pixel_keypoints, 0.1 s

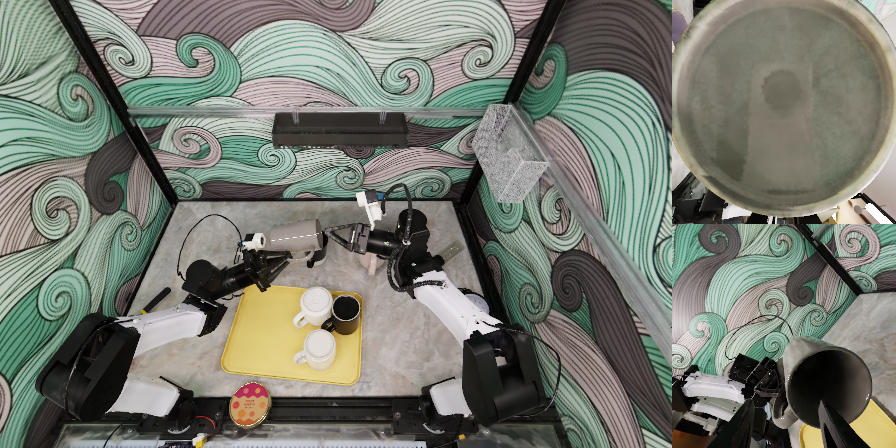R -10 18 727, -97 -20 16, 16 1 99, 47. L -117 80 743, 92 -38 9, -20 -66 -72, 14. Camera 898, 0 -65 -76

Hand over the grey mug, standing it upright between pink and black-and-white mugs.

R545528502492511498497510507 L404579500450547507452554494
